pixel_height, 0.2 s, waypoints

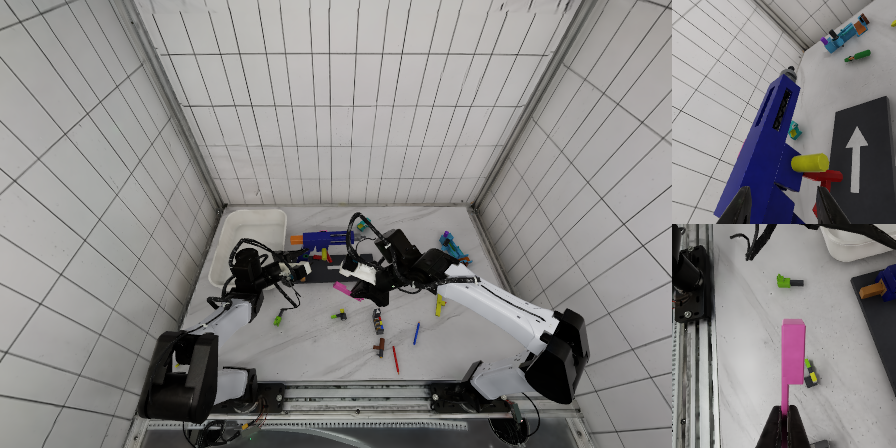R 52 672 330, -69 73 2, 17 14 97, 3. L -87 688 453, 80 16 58, 29 73 -61, 35. Camera 893, 0 76 65, 100 0 0

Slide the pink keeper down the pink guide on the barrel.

R357278270497511519497 L307255223480491493499
